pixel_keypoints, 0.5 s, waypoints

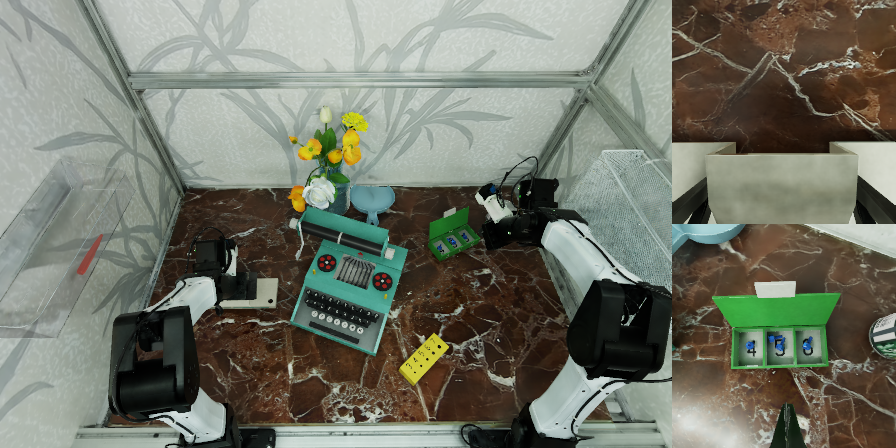R 380 22 915, -23 9 97, 91 -33 25, 0. L -267 164 936, -1 17 99, 100 -2 1, 95. Camera 873, 0 -61 -79

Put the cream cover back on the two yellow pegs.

R677504501641512500647507501 L386593500422592500376593500
